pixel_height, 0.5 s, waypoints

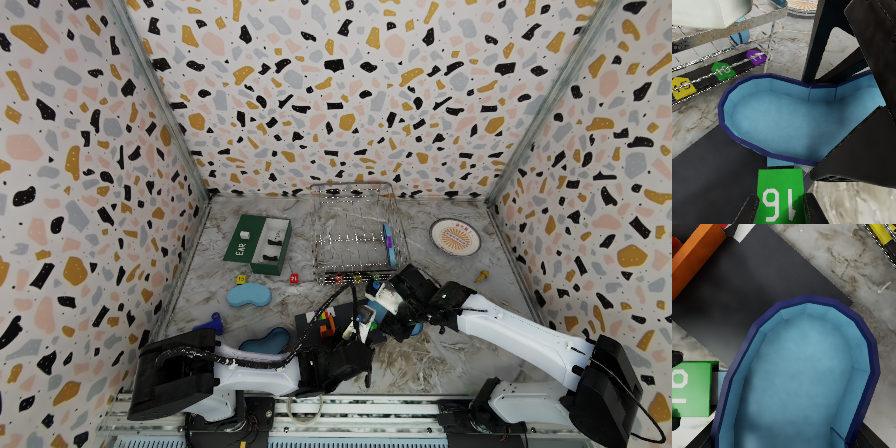R 154 757 313, -31 92 23, 56 -2 83, 68. L 94 756 278, 55 47 69, 81 -12 -57, 25. Camera 870, 1 77 64, 100 -2 0

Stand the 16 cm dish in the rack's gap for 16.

R390318113501501499486 L368331116500500500511
